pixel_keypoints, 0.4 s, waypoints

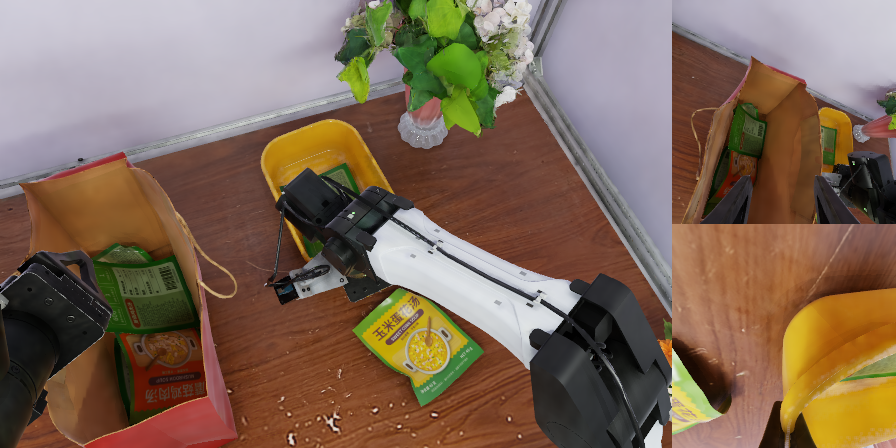R 36 54 776, 10 15 98, -41 -89 18, 6. L -227 48 443, -15 -38 91, 78 -61 -13, 46. Camera 774, -1 -46 -89

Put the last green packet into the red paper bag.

R511553492525577491521556491 L161729500254549499192626501
